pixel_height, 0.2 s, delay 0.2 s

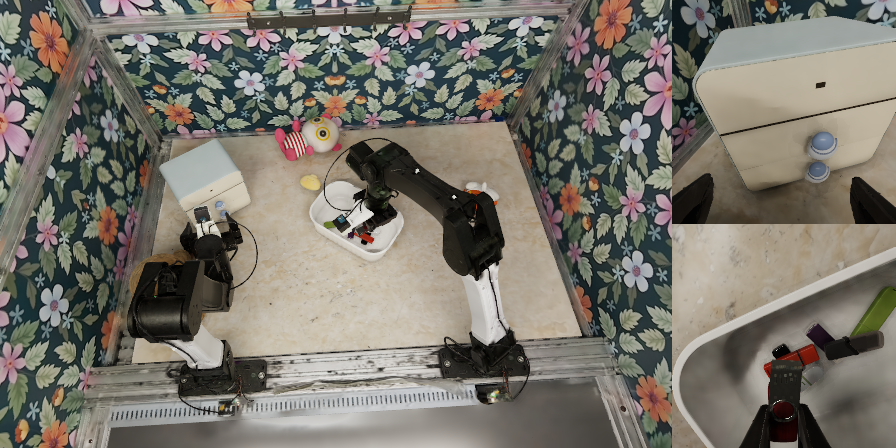R 76 905 500, -11 99 -10, -55 2 84, 16. L -340 893 503, -34 23 91, 94 8 33, 92. Camera 994, -1 87 49, 100 1 0

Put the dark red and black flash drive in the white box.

R368228054500501501484 L209222101
